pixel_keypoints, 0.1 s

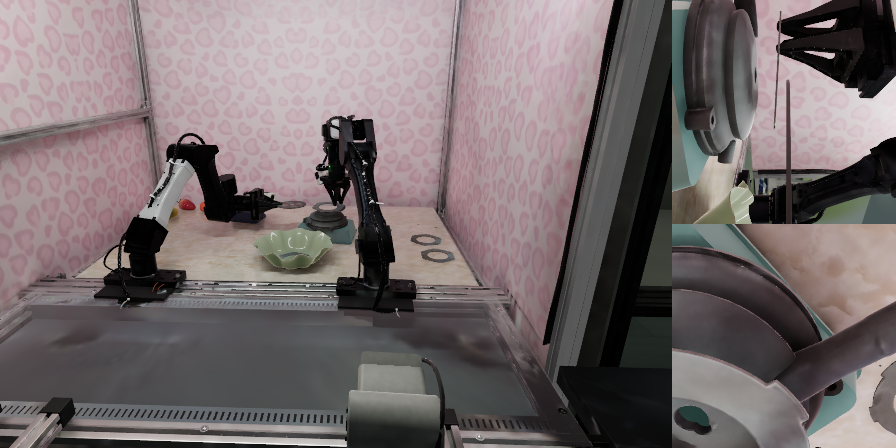R 5 -78 1492, 2 94 35, 80 -22 55, 19. L -194 -65 1478, 99 3 -16, -2 -95 -31, 2. Camera 536, 0 -94 -33

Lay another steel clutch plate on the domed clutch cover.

R499413503497466502502463501 L410470500443469501443474499
